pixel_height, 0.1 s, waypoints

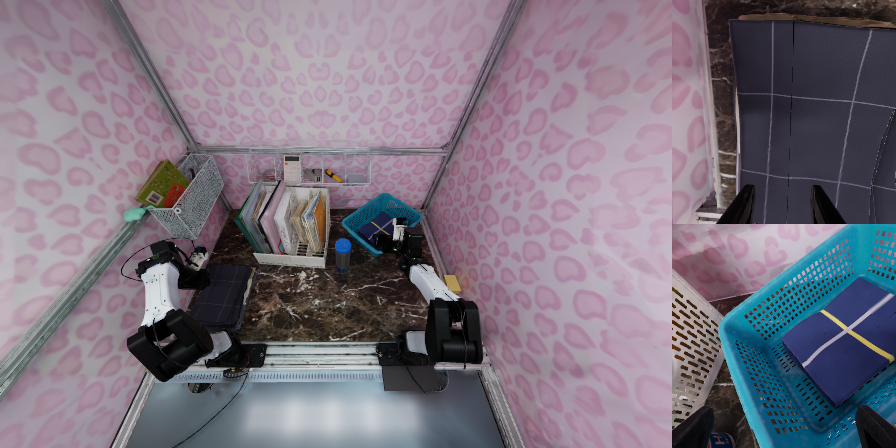R 200 712 524, -32 47 82, 92 37 15, 92. L -505 731 329, -8 97 23, 100 8 1, 37. Camera 884, -1 76 64, 100 1 0

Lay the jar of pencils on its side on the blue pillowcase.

R382243177506495497501 L203283153501501500501
